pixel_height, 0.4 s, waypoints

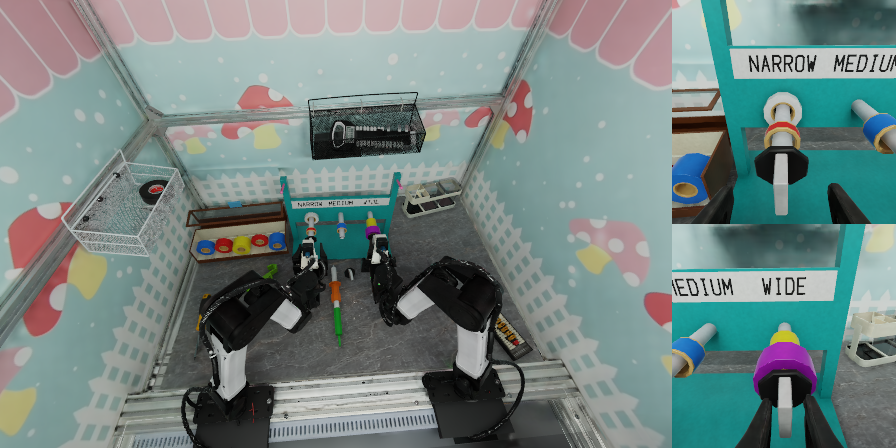R 115 706 501, -4 1 100, 100 2 4, 22. L -92 709 487, -4 1 100, 100 1 4, 62. Camera 852, -1 77 64, 100 1 0

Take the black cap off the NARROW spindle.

R375243147500501500478 L311246146501500500501
